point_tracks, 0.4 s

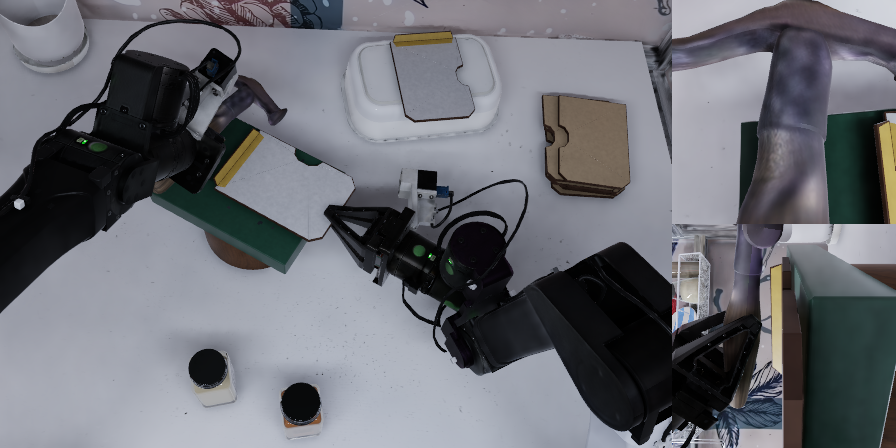R -1 -9 798, -85 -47 22, -2 46 89, 5. L -166 -108 800, 17 -26 95, 83 56 1, 31. Camera 833, 4 -45 -89
0: (422.3, 263.7, 0.771)
1: (335.8, 211.4, 0.787)
2: (335.3, 220.9, 0.809)
10: (158.8, 150.8, 0.686)
11: (217.8, 147.6, 0.800)
12: (183.4, 124.2, 0.800)

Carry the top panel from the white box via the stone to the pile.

0: (423.1, 270.5, 0.772)
1: (334.7, 222.2, 0.790)
2: (334.5, 230.0, 0.807)
10: (166.1, 158.8, 0.697)
11: (213.1, 145.0, 0.810)
12: (199.2, 135.9, 0.810)
